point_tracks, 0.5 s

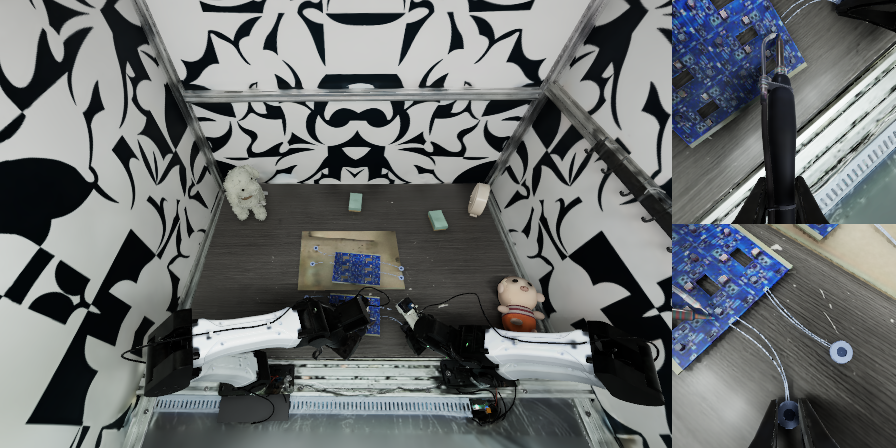R 213 314 868, -39 7 92, 78 -50 37, 16. L 32 317 761, 33 50 80, 75 37 -54, 17. Camera 900, 0 -60 -80
0: (433.5, 338.6, 0.758)
1: (401.6, 330.5, 0.862)
2: (409.8, 322.9, 0.875)
10: (332.9, 333.3, 0.665)
11: (353.5, 346.2, 0.751)
12: (342.8, 337.9, 0.772)

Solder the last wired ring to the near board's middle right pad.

0: (432.6, 338.2, 0.755)
1: (401.2, 329.5, 0.859)
2: (408.7, 322.7, 0.871)
10: (334.3, 331.8, 0.659)
11: (353.4, 342.5, 0.749)
12: (347.6, 338.1, 0.760)
